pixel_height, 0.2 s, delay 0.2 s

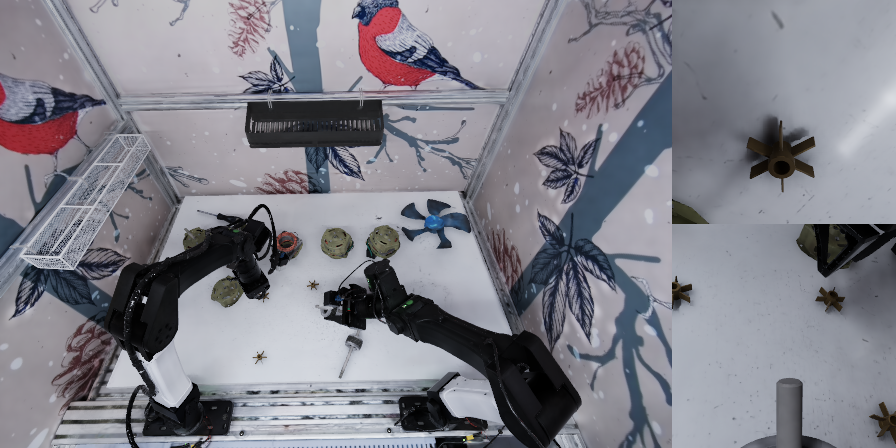R -23 747 338, -83 52 17, 5 -24 97, 44. L -241 813 429, 0 100 1, 59 1 -80, 48. Camera 880, -1 77 64, 100 1 0

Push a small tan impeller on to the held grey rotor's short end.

R330309132500500500456 L258295035501498499499
